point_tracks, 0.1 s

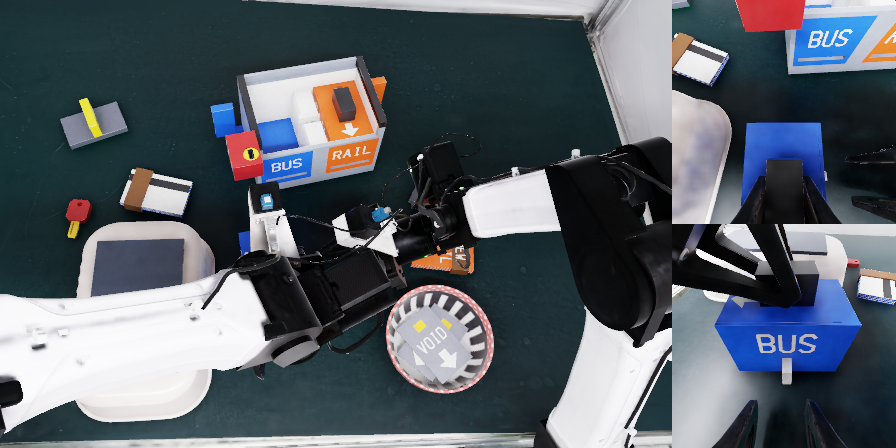R -8 56 736, -93 32 18, -23 -88 41, 33. L -81 46 674, -22 -29 93, 97 -16 18, 22. Camera 714, 9 -43 -90
0: (416.0, 237.1, 0.714)
1: (334.3, 284.4, 0.725)
2: (325.4, 248.0, 0.747)
10: (282.5, 303.7, 0.562)
11: (286.4, 258.8, 0.678)
12: (252.1, 264.6, 0.670)

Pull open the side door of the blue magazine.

0: (405.0, 238.0, 0.717)
1: (323.4, 284.2, 0.730)
2: (315.4, 248.5, 0.751)
10: (282.5, 303.7, 0.562)
11: (277.5, 260.3, 0.676)
12: (261.2, 263.1, 0.672)
